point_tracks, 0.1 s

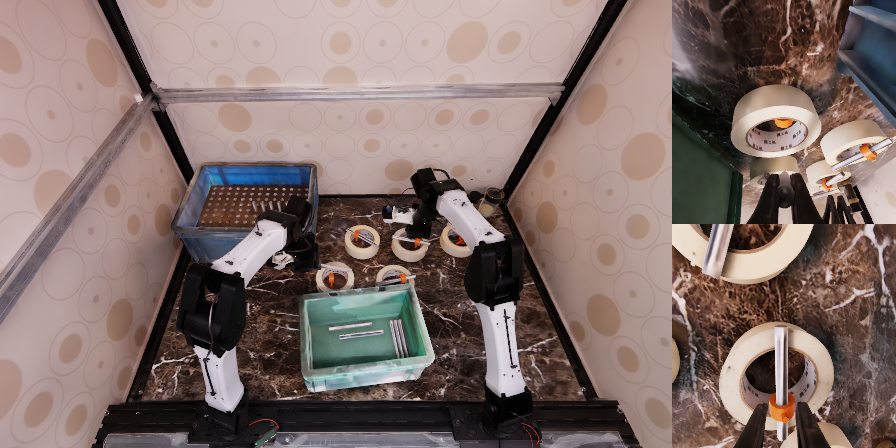R 238 27 1015, -13 45 88, 25 -85 47, 19. L -55 114 912, 37 48 79, -1 -85 52, 11. Camera 886, 0 -64 -77
0: (425.5, 214.4, 0.909)
1: (410.5, 238.0, 1.006)
2: (412.2, 227.3, 1.025)
10: (296.8, 246.3, 0.817)
11: (316.9, 259.5, 0.920)
12: (316.6, 269.5, 0.904)

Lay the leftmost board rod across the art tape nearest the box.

0: (425.1, 215.1, 0.912)
1: (410.3, 238.9, 1.008)
2: (412.1, 228.1, 1.027)
10: (296.9, 246.6, 0.816)
11: (316.7, 261.9, 0.916)
12: (316.5, 268.4, 0.905)
